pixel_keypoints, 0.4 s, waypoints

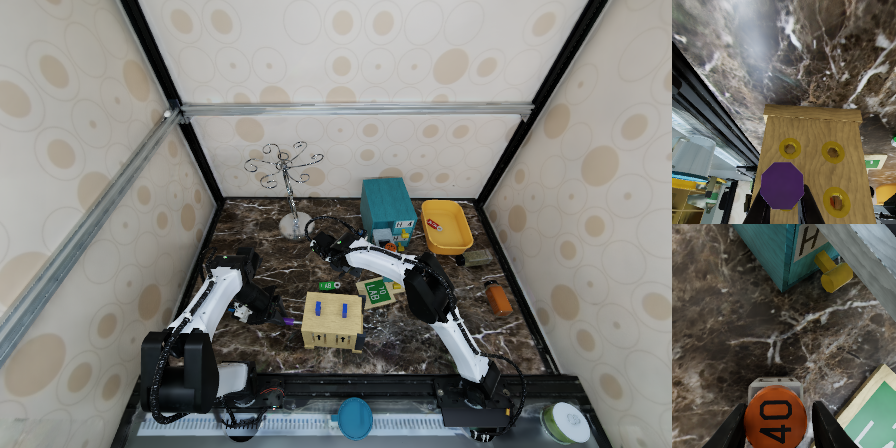R 66 134 964, 31 15 94, 87 36 -34, 43. L -151 264 775, 51 65 56, 10 -69 72, 17. Camera 883, 1 -65 -76

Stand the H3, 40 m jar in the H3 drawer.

R510556500513554497523560505 L417609500447636492446646508
